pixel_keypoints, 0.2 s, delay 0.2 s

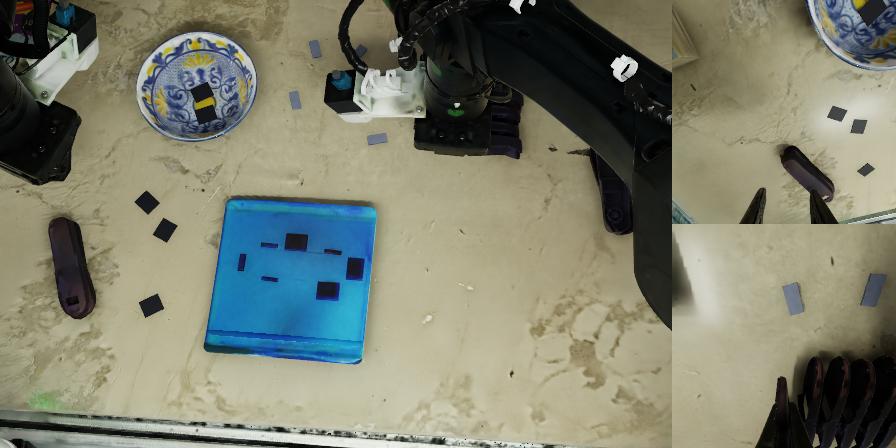R 109 -88 880, 4 30 95, 12 -95 29, 7. L -265 -57 821, 4 31 95, 90 40 -17, 29. Camera 860, -4 -31 -95

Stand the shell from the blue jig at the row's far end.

R619294523608390521610362519 L158320500231420501190392500
